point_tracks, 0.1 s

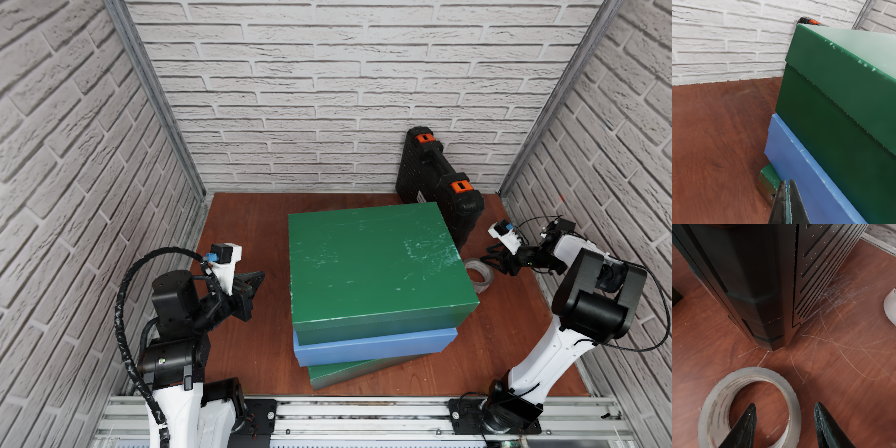R 455 93 948, -58 4 81, 66 -57 50, 44. L -165 112 672, 53 -39 76, 85 21 -49, 0. Camera 883, 1 -63 -78
0: (531.5, 256.8, 0.851)
1: (483.6, 261.7, 0.933)
2: (492.4, 248.5, 0.964)
10: (211.7, 310.4, 0.581)
11: (261.8, 278.2, 0.667)
12: (255.0, 275.4, 0.677)

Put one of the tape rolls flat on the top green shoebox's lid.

0: (530.2, 256.1, 0.856)
1: (482.9, 261.5, 0.939)
2: (491.9, 248.4, 0.971)
